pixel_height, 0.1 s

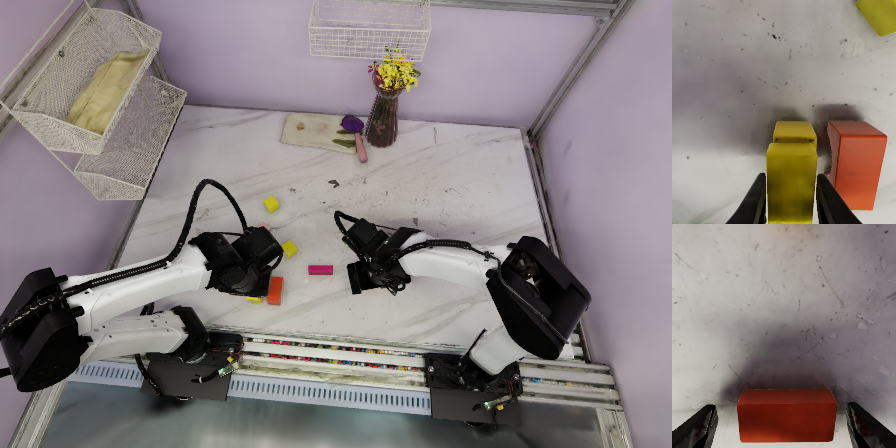R 106 812 314, -3 98 19, 98 -1 21, 87. L -175 785 287, 1 98 20, 100 1 -10, 27. Camera 832, 1 87 50, 100 -2 0

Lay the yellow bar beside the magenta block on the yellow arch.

R375280017500501499499 L255285046500500499487
